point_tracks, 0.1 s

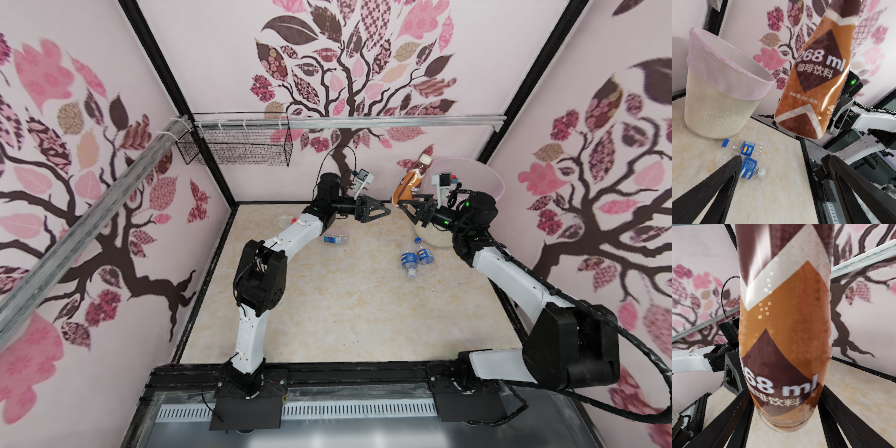R 209 -69 649, -81 -44 38, 54 -35 76, 58. L 147 -49 683, 100 8 -1, -3 28 -96, 89. Camera 799, 0 -64 -77
0: (446.0, 218.2, 0.603)
1: (401.7, 204.4, 0.619)
2: (409.5, 197.5, 0.678)
10: (344.7, 205.7, 0.684)
11: (386.0, 212.5, 0.631)
12: (379.8, 205.2, 0.736)

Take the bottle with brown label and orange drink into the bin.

0: (468.7, 203.6, 0.576)
1: (422.6, 188.6, 0.626)
2: (431.8, 185.4, 0.664)
10: (324.6, 206.3, 0.681)
11: (366.7, 204.3, 0.646)
12: (357.2, 203.1, 0.753)
